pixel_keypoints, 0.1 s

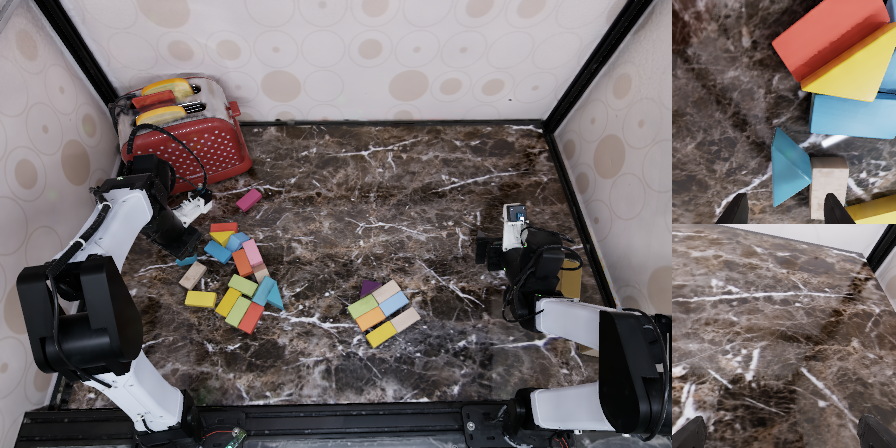R 369 21 873, 9 -53 84, 98 -8 -16, 93. L -328 48 849, -3 40 92, 86 48 -18, 45. Camera 836, 1 -48 -88

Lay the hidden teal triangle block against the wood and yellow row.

R682564500637517501694511499 L334506535366555524341532529
